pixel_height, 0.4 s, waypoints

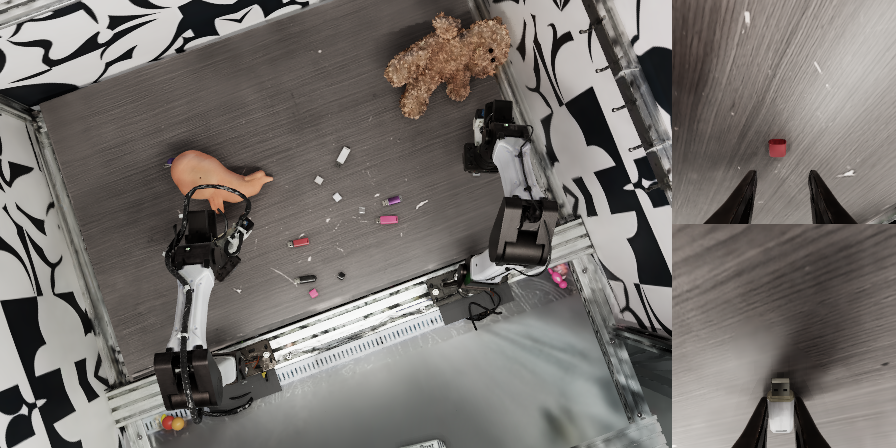R 342 1372 216, 0 100 -7, 100 0 2, 18. L -276 1345 -12, 1 100 -1, 74 -2 -67, 41. Camera 1389, 0 100 5, 100 0 0

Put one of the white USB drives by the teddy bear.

R478159015506504500493 L221256045501500502501
